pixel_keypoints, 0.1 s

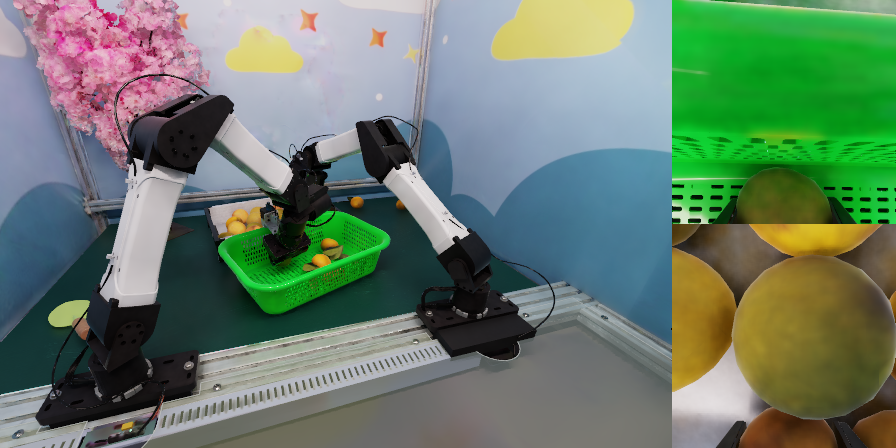R -92 10 979, -18 84 52, 88 -10 47, 45. L -142 90 796, -30 59 75, 77 -31 56, 47. Camera 432, 0 -91 -40

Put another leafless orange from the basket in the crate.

R478456496466506501482503495 L454483458456521462436533467
